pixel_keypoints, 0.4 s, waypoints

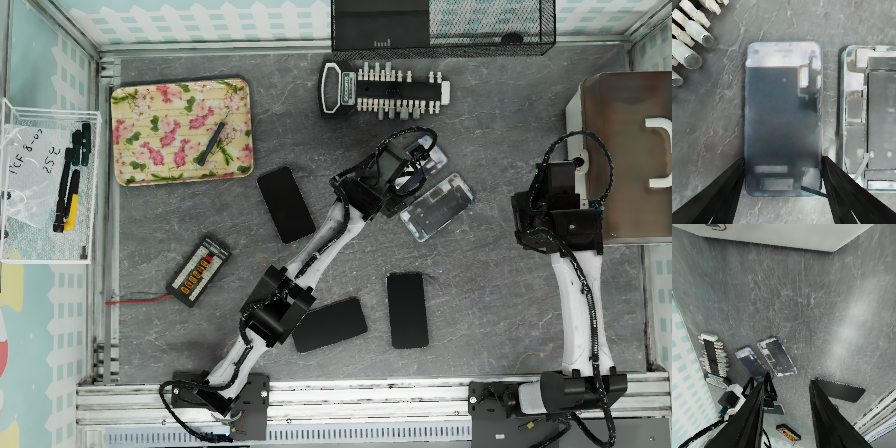R 345 -17 1270, -4 -10 99, 17 98 10, 43. L 118 -89 1448, 34 -17 93, 61 79 -8, 76. Camera 1457, 0 -9 -100

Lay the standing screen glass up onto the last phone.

R707495500683459500688513500 L563472445578443450564410431
